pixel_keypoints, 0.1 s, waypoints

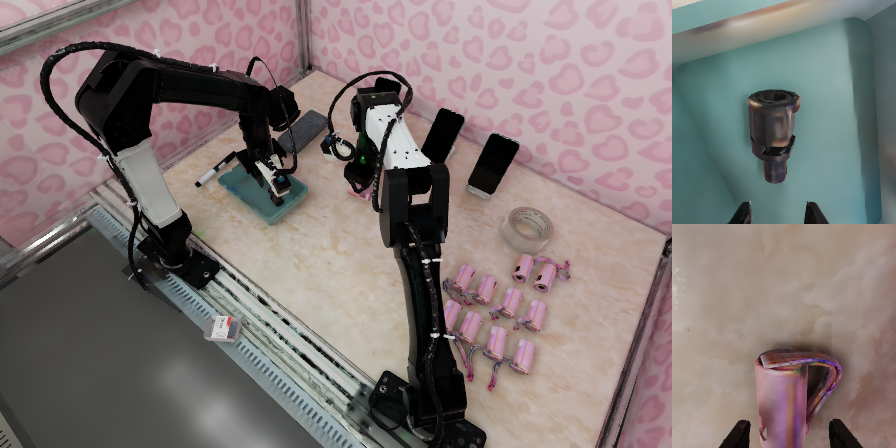R 64 -103 912, -7 48 87, 50 -74 45, 40. L -172 -110 914, -2 59 80, -83 44 -34, 26. Camera 733, 0 -58 -81

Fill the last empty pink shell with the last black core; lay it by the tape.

R530397517518455517528433513 L425386510425446511441434510
